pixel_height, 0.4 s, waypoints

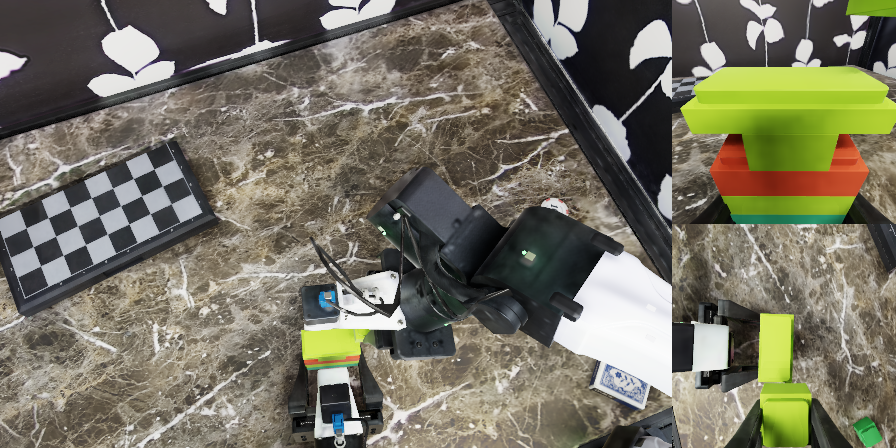R 41 596 139, -46 89 -2, -11 -3 99, 31. L -2 709 121, -9 11 99, 100 -1 10, 63. Camera 763, 0 92 39, 100 0 0

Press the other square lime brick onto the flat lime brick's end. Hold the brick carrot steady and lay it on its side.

R373328164501504501469 L332359054500500500459
